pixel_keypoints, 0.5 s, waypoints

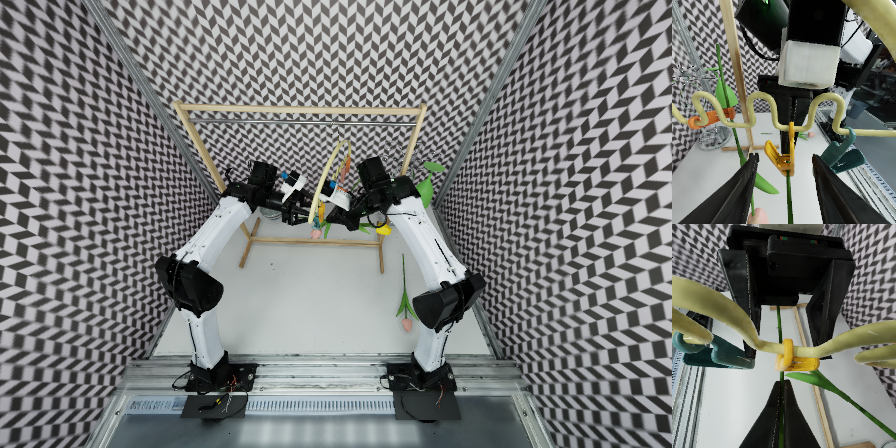R -17 -14 626, -75 29 59, 18 -77 61, 4. L -59 -39 618, 97 23 1, -16 71 -69, 60. Camera 795, -1 -63 -77

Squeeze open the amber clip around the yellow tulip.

R527473499494496504495490495 L440466488476492491482469482
